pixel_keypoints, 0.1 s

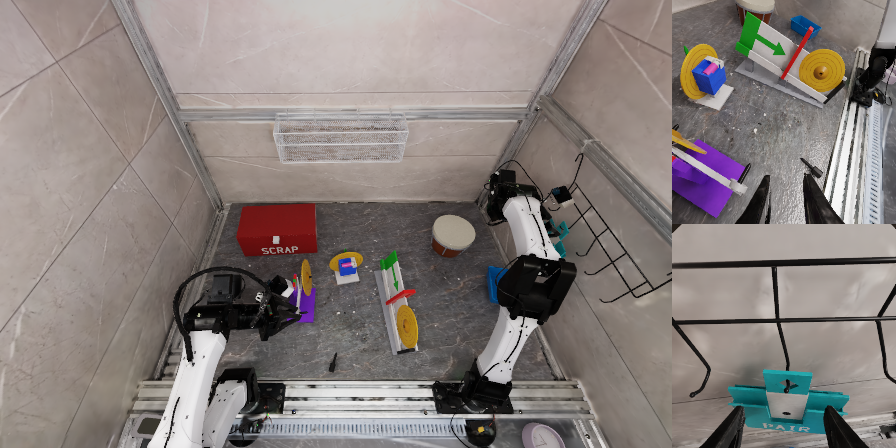R 611 3 788, 94 28 18, -11 77 -63, 59. L -109 232 714, 83 13 54, 41 53 -75, 24. Camera 901, 0 -64 -77

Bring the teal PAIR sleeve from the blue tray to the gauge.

R681483500708484506721520500 L412637500461646496456622504
